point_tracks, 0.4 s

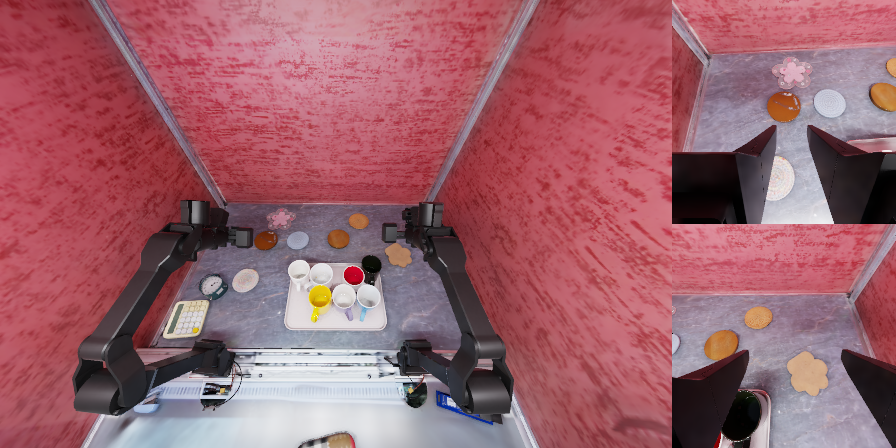R 238 16 678, -1 -18 98, 100 1 1, 86. L -344 33 663, 4 -6 100, 100 6 -4, 27. Camera 795, 1 -64 -77
0: (419.1, 237.1, 0.560)
1: (389.1, 228.6, 0.677)
2: (419.4, 228.8, 0.679)
10: (210.6, 238.6, 0.543)
11: (241.6, 234.3, 0.662)
12: (228.0, 233.4, 0.663)

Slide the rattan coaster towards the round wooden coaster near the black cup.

0: (398.3, 227.6, 0.659)
1: (374.2, 221.9, 0.774)
2: (400.5, 221.1, 0.779)
10: (249.9, 239.1, 0.583)
11: (272.1, 250.7, 0.690)
12: (261.2, 245.9, 0.700)
